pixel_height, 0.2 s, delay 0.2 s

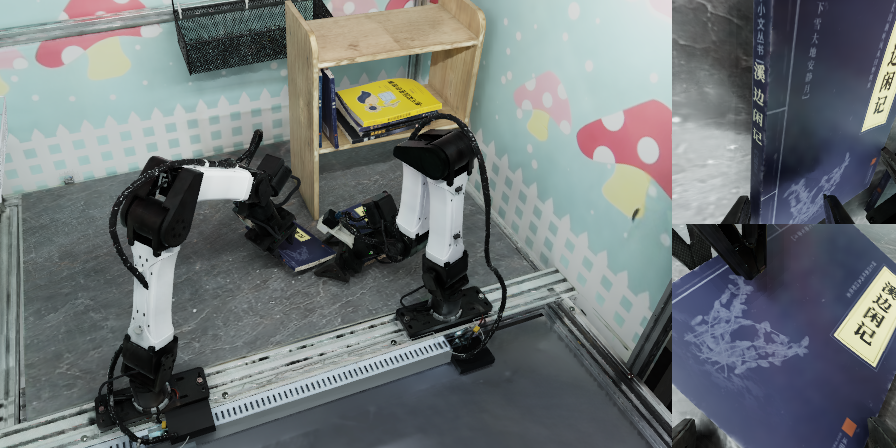R -13 1002 1033, -85 49 17, 17 -3 98, 92. L -107 955 1013, 25 94 23, 65 -34 68, 37. Camera 1018, 1 66 75, 100 -1 0

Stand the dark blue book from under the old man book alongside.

R319259015494526502501 L294241072516504488499
